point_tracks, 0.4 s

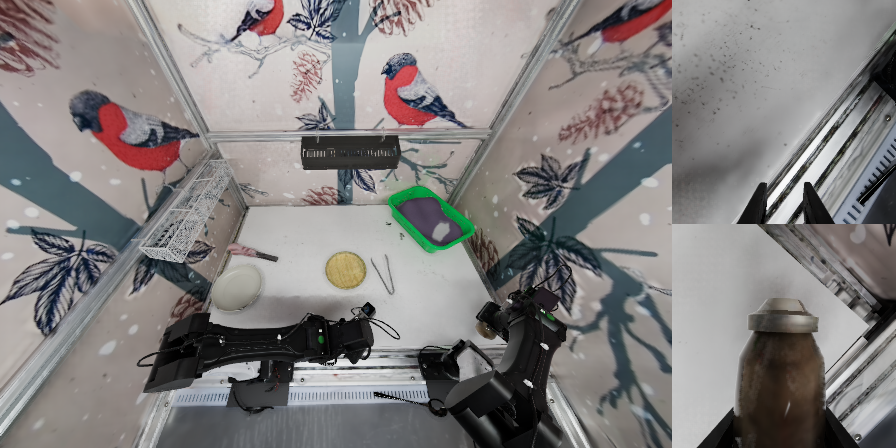R 506 325 641, 25 46 85, 67 56 -49, 58. L 74 358 616, 48 39 78, 66 42 -62, 28. Camera 795, -1 -64 -77
0: (509.2, 321.9, 0.539)
1: (478.4, 313.9, 0.661)
2: (503.6, 333.2, 0.622)
10: (341.9, 340.8, 0.522)
11: (365.2, 344.1, 0.601)
12: (354.0, 332.1, 0.631)

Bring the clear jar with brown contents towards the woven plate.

0: (490.8, 309.8, 0.561)
1: (465.2, 306.6, 0.676)
2: (477.1, 311.9, 0.665)
10: (357.2, 353.1, 0.501)
11: (377.2, 362.4, 0.573)
12: (367.1, 343.9, 0.609)
